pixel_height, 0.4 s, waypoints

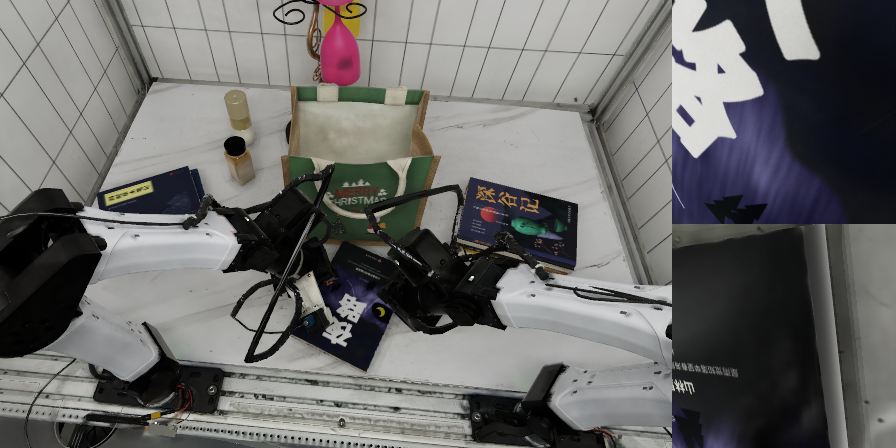R 101 708 301, -36 88 31, 70 47 -53, 41. L -21 708 341, 46 88 13, -84 48 -25, 41. Camera 742, 0 84 55, 100 -1 0

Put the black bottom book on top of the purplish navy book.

R402282107506488517499 L358267113502497481499
